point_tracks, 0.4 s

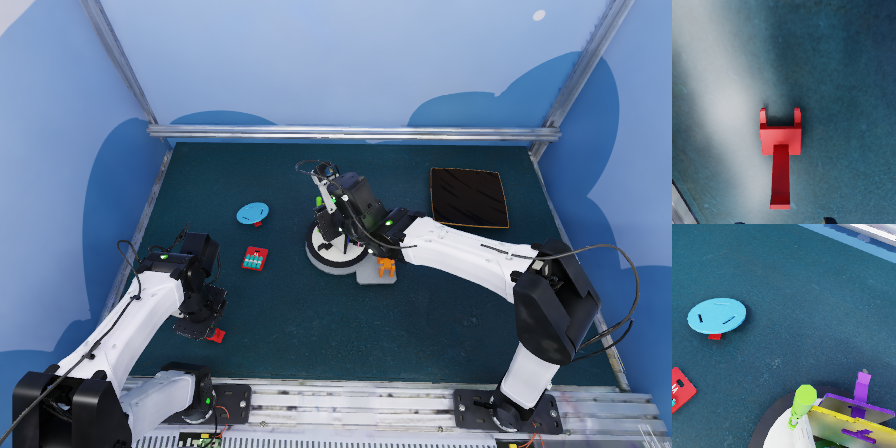R -26 -33 814, -46 -24 86, 83 -46 32, 30. L -261 214 790, -1 57 82, 26 -79 55, 30. Camera 847, 0 -57 -82
0: (351.3, 221.6, 0.711)
1: (314.4, 214.0, 0.806)
2: (333.6, 203.8, 0.822)
10: (195.2, 303.0, 0.691)
11: (217.3, 314.7, 0.804)
12: (207.0, 336.9, 0.776)

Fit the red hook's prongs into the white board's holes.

0: (350.6, 221.2, 0.711)
1: (313.6, 213.7, 0.806)
2: (332.9, 203.4, 0.822)
10: (199.2, 307.2, 0.709)
11: (220.5, 317.9, 0.821)
12: (210.3, 340.0, 0.793)
